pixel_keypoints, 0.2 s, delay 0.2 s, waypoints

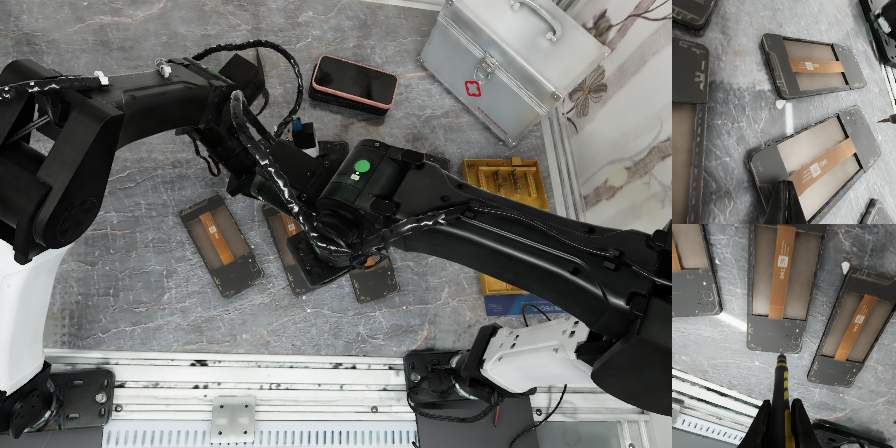R -12 53 621, -13 34 93, 86 -42 28, 14. L -86 -38 740, 55 62 56, 3 66 -75, 0. Camera 707, 15 -34 -93

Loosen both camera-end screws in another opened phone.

R510518484488556494500568477 L396392510443476514443465514
